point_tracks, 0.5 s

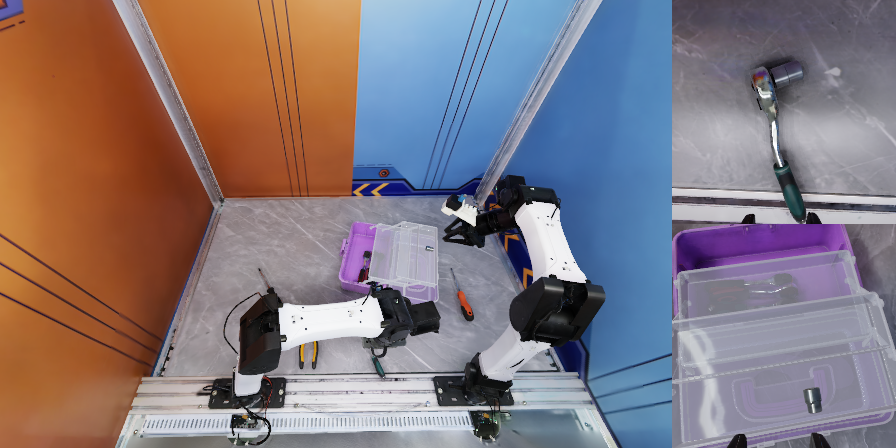R 324 30 791, -62 29 73, 39 -70 60, 29. L 111 296 726, -1 47 88, 100 -5 3, 23. Camera 873, -1 -65 -76
0: (491.9, 222.3, 0.704)
1: (447.6, 240.9, 0.776)
2: (450.0, 228.5, 0.806)
10: (385.5, 330.2, 0.621)
11: (386.0, 335.7, 0.727)
12: (369.9, 336.7, 0.726)

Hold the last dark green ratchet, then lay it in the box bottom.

0: (492.9, 222.0, 0.700)
1: (447.9, 240.1, 0.773)
2: (450.3, 227.4, 0.802)
10: (390.5, 349.4, 0.589)
11: (387.7, 348.9, 0.699)
12: (371.8, 353.4, 0.693)
